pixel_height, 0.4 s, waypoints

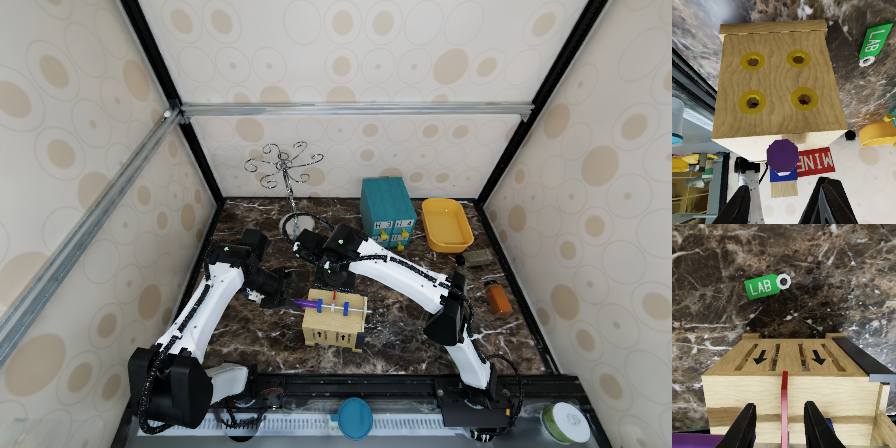R 0 695 367, -2 98 20, 99 5 -15, 33. L -99 694 327, 65 76 -1, 10 -7 99, 44. Camera 883, 0 76 65, 100 -1 0

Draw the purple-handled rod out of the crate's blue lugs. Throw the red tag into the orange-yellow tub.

R335289174499500500499 L302301170499500501501
